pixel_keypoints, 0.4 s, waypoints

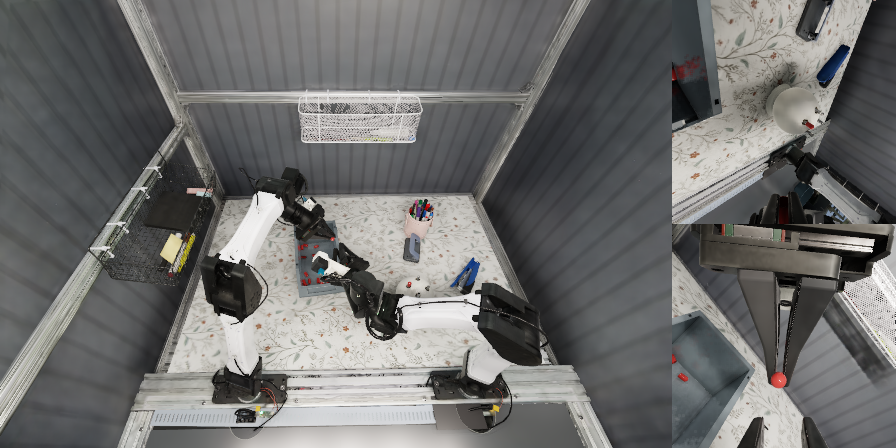R 10 73 775, -31 -70 64, 59 -67 -45, 22. L -16 34 803, 73 48 48, 67 -62 -40, 8. Camera 887, -1 -64 -77

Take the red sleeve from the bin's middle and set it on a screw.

R518591496497545494508528490 L462486490498513487493518483
